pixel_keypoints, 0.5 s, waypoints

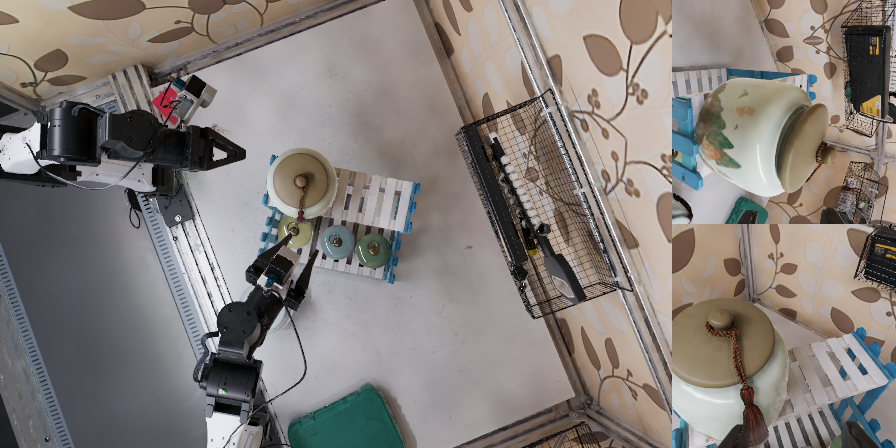R -61 43 878, 50 -78 37, 85 52 -6, 46. L -171 -116 867, 84 4 54, 54 6 -84, 30. Camera 1296, 0 -5 -100

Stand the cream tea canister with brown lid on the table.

R405585485428482485459508487 L324372498402382506391389500
